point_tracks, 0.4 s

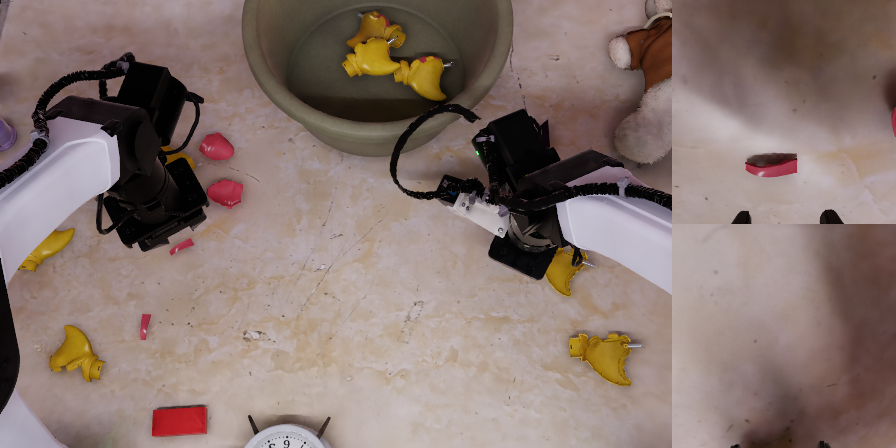R 234 18 878, 18 17 97, 46 -88 7, 36. L -193 6 870, 7 37 93, 86 -48 13, 34. Camera 850, -4 -39 -92
0: (536.4, 222.2, 0.761)
1: (517.6, 259.6, 0.876)
2: (538.0, 218.8, 0.880)
10: (145.6, 187.7, 0.759)
11: (196.2, 218.3, 0.874)
12: (156.5, 239.8, 0.867)

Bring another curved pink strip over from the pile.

0: (536.5, 222.2, 0.761)
1: (517.6, 259.8, 0.876)
2: (538.2, 218.5, 0.880)
10: (145.6, 190.6, 0.766)
11: (193.8, 224.5, 0.880)
12: (153.8, 245.8, 0.871)
